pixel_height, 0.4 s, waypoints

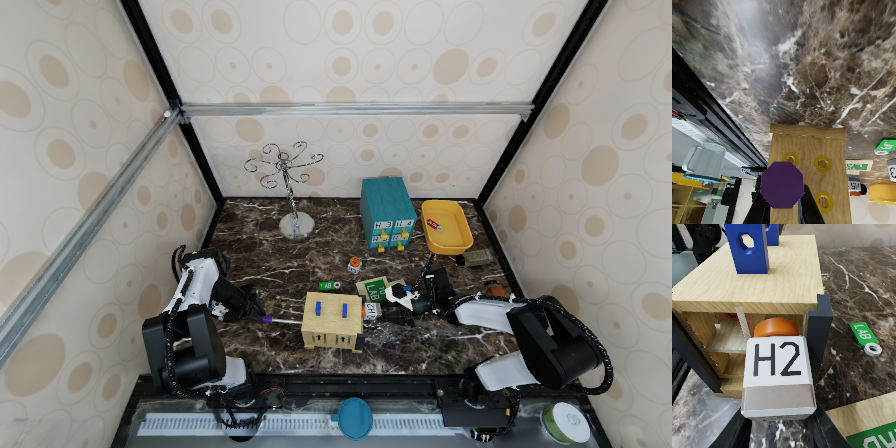R 135 789 330, -94 35 -5, -3 6 100, 38. L -209 763 304, 53 84 -14, 10 10 99, 17. Camera 883, 0 76 65, 100 -1 0

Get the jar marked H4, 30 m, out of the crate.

R381312089497513484494 L260317119500500500483
